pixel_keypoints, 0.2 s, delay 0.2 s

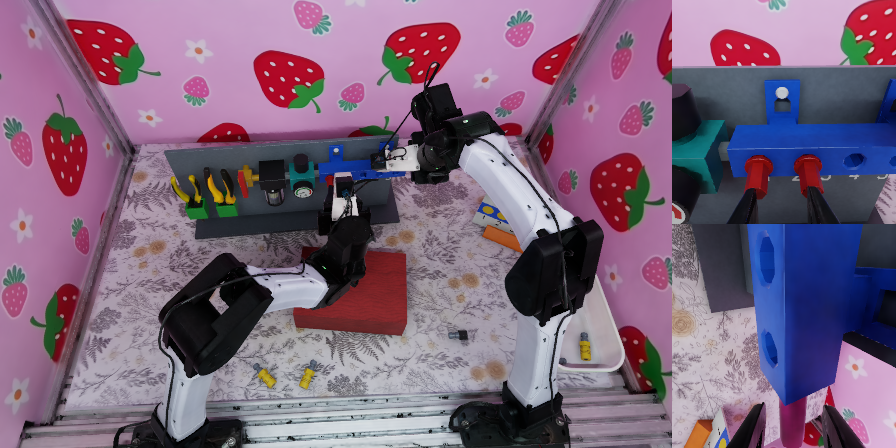R 178 -127 886, -6 3 100, -8 -100 3, 38. L 7 -69 862, -10 -79 60, 99 -8 7, 30. Camera 874, 1 -55 -84

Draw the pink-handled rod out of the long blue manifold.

R599395500583428500581395500 L510520500
